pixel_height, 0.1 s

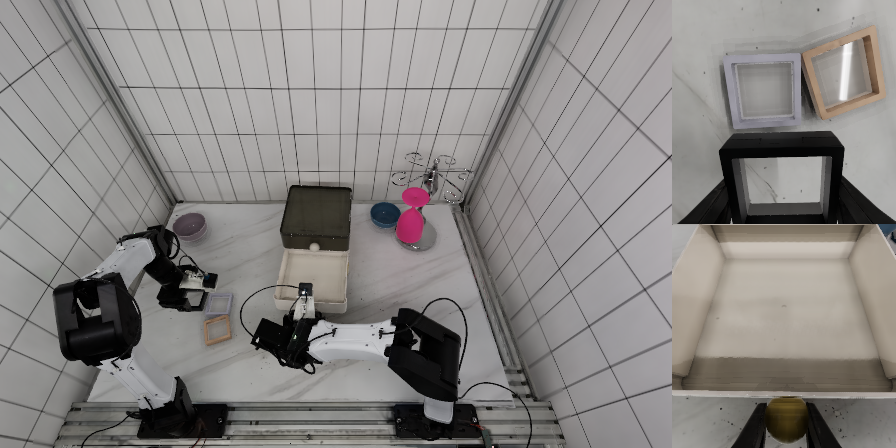R -73 793 362, 5 63 78, 100 0 -6, 30. L -416 819 420, 17 98 -4, -2 -4 -100, 69. Camera 902, 0 76 65, 100 0 0

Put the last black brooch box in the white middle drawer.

R311317107494499500521 L198290127501496498489
